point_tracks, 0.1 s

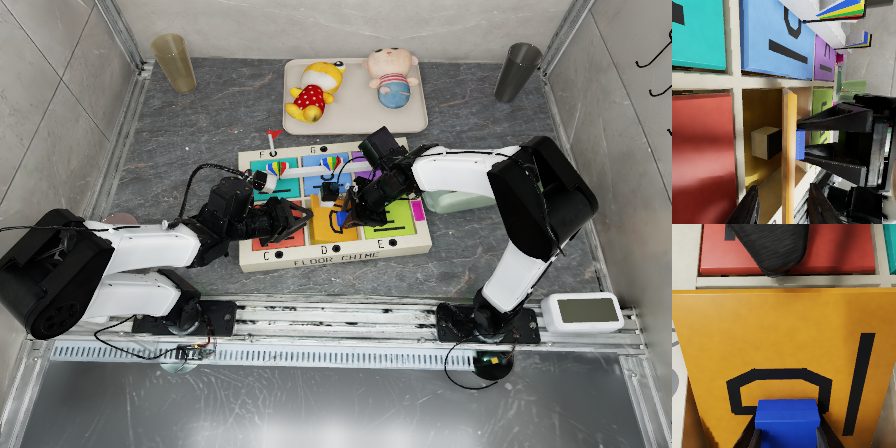R 24 -12 894, -58 42 70, -11 -89 45, 30. L -69 -11 859, 79 -9 60, 50 -45 -74, 28. Camera 840, 1 -45 -89
0: (382.6, 192.4, 0.811)
1: (348.1, 228.6, 0.883)
2: (345.3, 208.5, 0.905)
10: (251.4, 224.0, 0.787)
11: (308.6, 213.5, 0.841)
12: (298.6, 223.9, 0.876)

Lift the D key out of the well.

0: (382.6, 192.4, 0.811)
1: (347.3, 222.4, 0.890)
2: (346.2, 214.4, 0.899)
10: (255.9, 223.1, 0.788)
11: (312.5, 212.9, 0.844)
12: (302.3, 223.1, 0.878)
